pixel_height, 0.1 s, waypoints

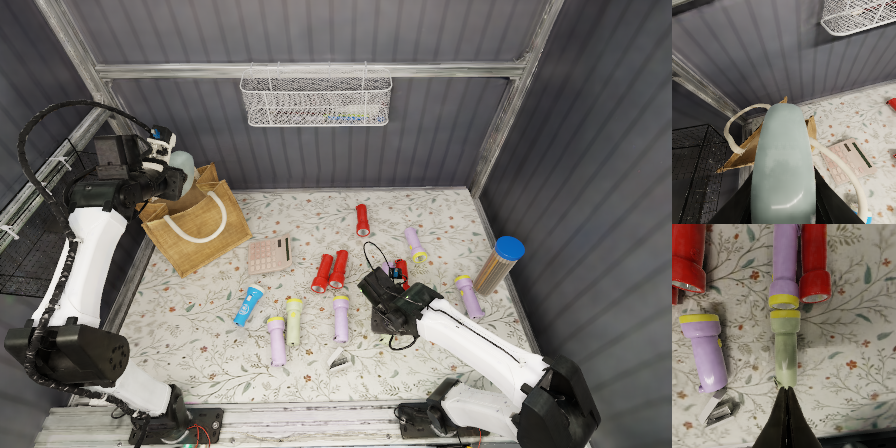R 127 775 326, 4 94 33, 100 -1 -9, 0. L -390 521 581, 1 55 83, 97 19 -14, 37. Camera 872, -1 77 64, 100 1 0

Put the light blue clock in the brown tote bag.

R391321098500500500500 L170175333488486486463
